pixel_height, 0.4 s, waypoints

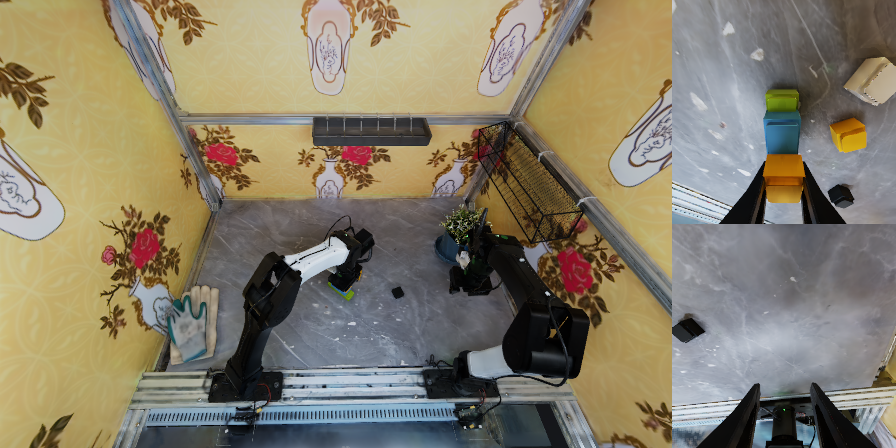R 392 768 369, 0 100 -1, 99 0 -14, 53. L 35 828 419, 3 100 1, 63 -3 78, 31. Camera 885, 0 77 64, 100 0 0

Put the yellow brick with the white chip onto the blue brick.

R461292117500500500501 L345285055499500501469
